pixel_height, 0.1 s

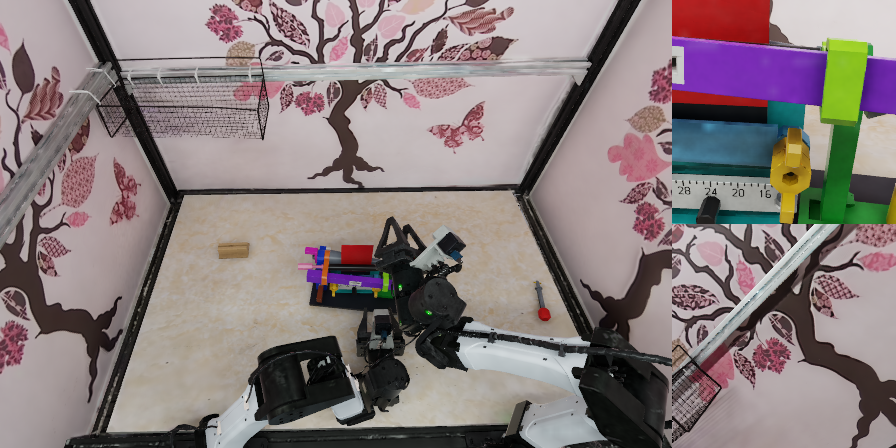R 122 568 460, -7 -20 98, 71 68 19, 47. L 93 803 394, 0 1 100, 100 -4 0, 47. Camera 894, 0 77 64, 100 0 0

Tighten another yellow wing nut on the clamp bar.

R399228326500500500499 L379312088500501500499
